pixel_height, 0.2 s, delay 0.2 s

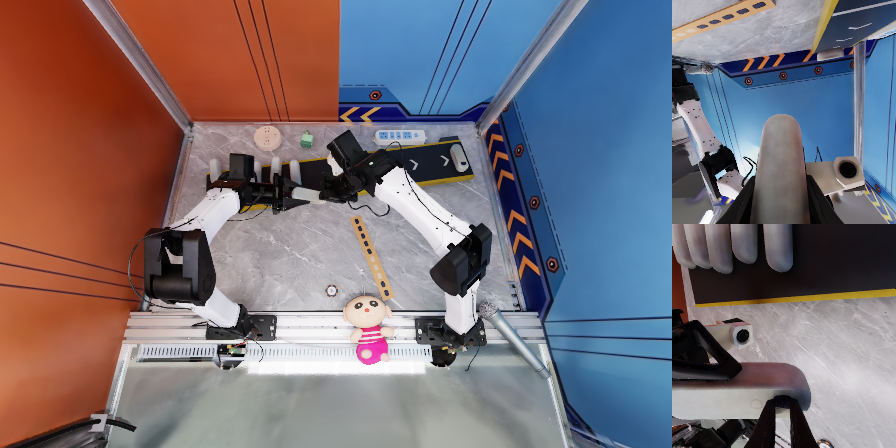R -30 674 345, -53 84 12, 85 52 9, 11. L -84 673 346, 98 18 4, -1 -15 99, 34. Camera 853, 0 93 36, 100 0 0

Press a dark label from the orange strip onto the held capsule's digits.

R325197178500500500527 L305195180501500500481
